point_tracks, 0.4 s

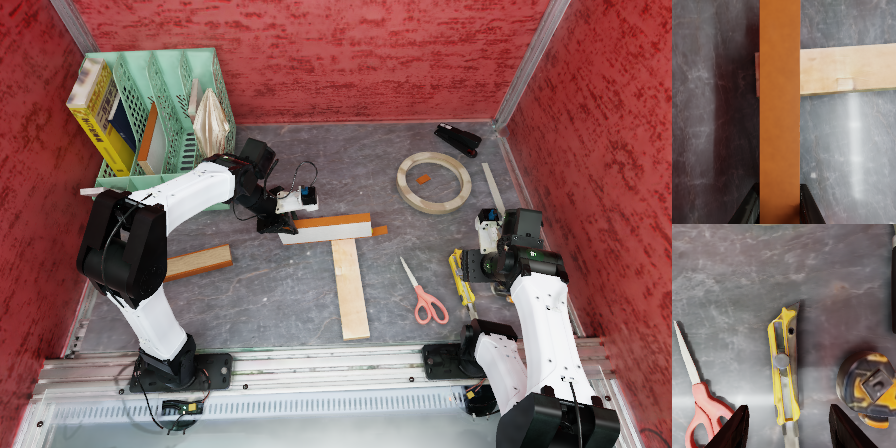R 312 91 821, -1 10 99, 100 -2 1, 51. L -100 5 875, 52 44 73, 5 84 -54, 22. Camera 848, 1 -53 -85
0: (501.7, 265.9, 0.701)
1: (461.4, 265.8, 0.821)
2: (493.3, 265.1, 0.821)
10: (259.0, 201.2, 0.787)
11: (293.2, 233.6, 0.863)
12: (293.5, 218.5, 0.886)

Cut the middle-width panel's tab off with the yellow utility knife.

0: (496.5, 272.1, 0.723)
1: (457.9, 272.9, 0.841)
2: (488.7, 272.4, 0.842)
10: (259.0, 201.2, 0.787)
11: (293.3, 229.6, 0.869)
12: (293.5, 222.4, 0.880)
